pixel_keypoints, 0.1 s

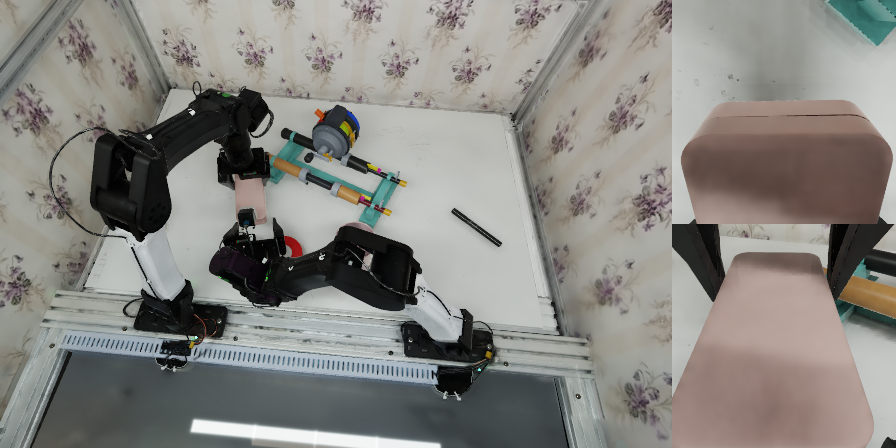R -194 3 873, -14 -70 70, 99 -12 8, 83. L -216 -101 892, -1 49 87, 99 -13 9, 70. Camera 839, 2 -50 -87

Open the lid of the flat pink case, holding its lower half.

R418556497394504495440495500 L402393500430438499396445499
